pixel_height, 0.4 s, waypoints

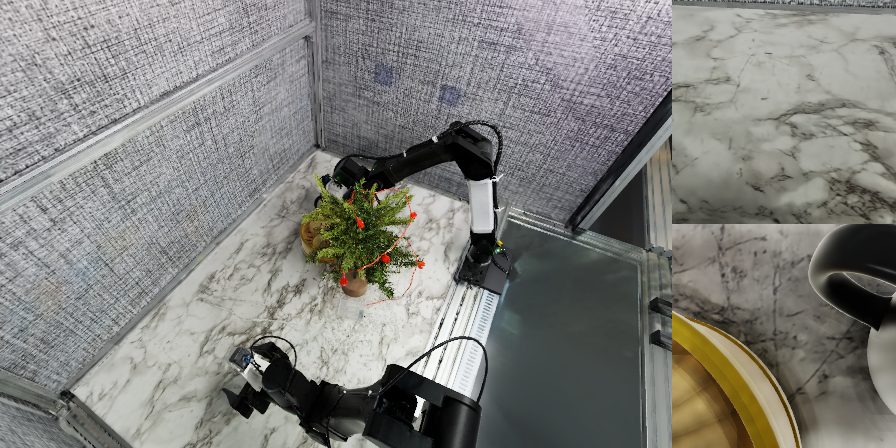R -3 803 743, -52 84 15, 46 12 88, 8. L -207 762 238, -82 39 42, 45 -1 89, 94. Camera 864, 0 75 66, 100 0 0

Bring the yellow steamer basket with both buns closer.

R324176191501500499492 L242371102
